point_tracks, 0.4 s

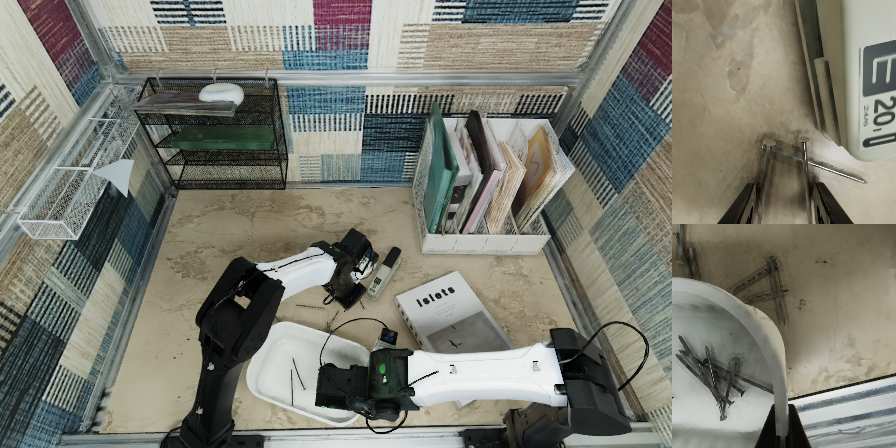R 60 331 742, -5 38 92, 94 33 -9, 5. L 30 186 966, 18 47 87, 69 56 -45, 40. Camera 886, 0 -62 -78
0: (374.9, 393.7, 0.631)
1: (360.4, 389.3, 0.743)
2: (372.2, 393.9, 0.741)
10: (339.7, 280.8, 0.862)
11: (355.8, 304.2, 0.952)
12: (339.4, 289.1, 0.979)

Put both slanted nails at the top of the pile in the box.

0: (374.8, 393.8, 0.631)
1: (361.5, 389.6, 0.743)
2: (371.1, 393.4, 0.741)
10: (338.9, 282.9, 0.864)
11: (349.2, 301.7, 0.962)
12: (343.7, 296.6, 0.971)
